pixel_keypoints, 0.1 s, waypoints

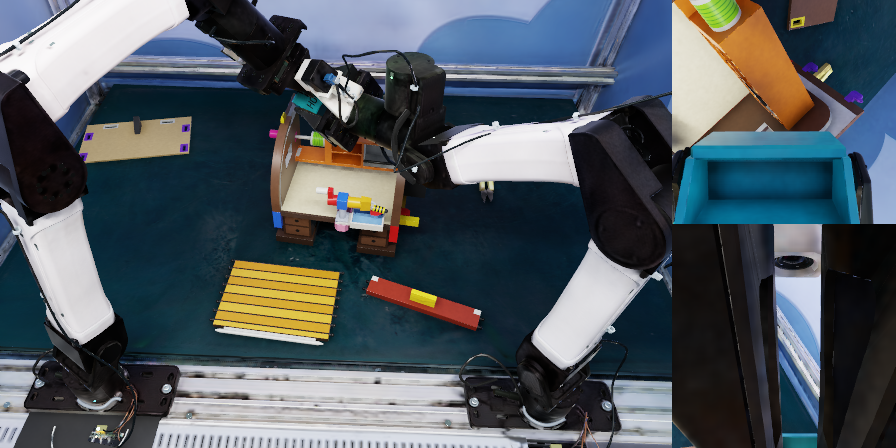R -34 -194 753, -76 -42 50, 48 -87 0, 56. L -41 -199 723, 55 31 77, 49 -87 0, 12. Camera 686, 0 -68 -74

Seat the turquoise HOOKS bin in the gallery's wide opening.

R541347500471324500483293500 L416222501475287501468305501
